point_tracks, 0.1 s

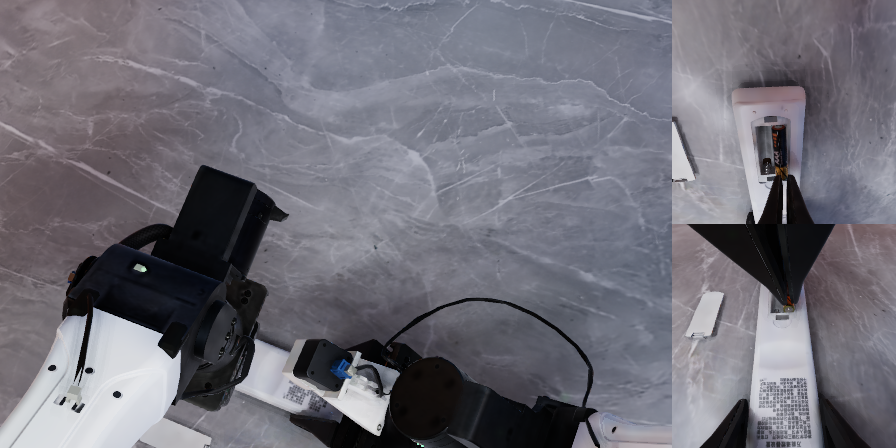R -14 148 743, -76 -7 65, 37 -87 33, 48. L -98 102 729, 3 22 98, 37 -91 19, 5. Camera 768, 0 -32 -95
0: (433.3, 423.8, 0.665)
1: (304.7, 429.5, 0.732)
2: (334.2, 357.0, 0.755)
10: (195.8, 329.7, 0.612)
11: (228.3, 329.4, 0.732)
12: (216.6, 356.6, 0.727)

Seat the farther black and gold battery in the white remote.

0: (433.3, 423.8, 0.665)
1: (314.4, 405.7, 0.739)
2: (324.8, 380.0, 0.747)
10: (190.5, 334.7, 0.623)
11: (223.3, 333.7, 0.743)
12: (211.9, 360.3, 0.738)
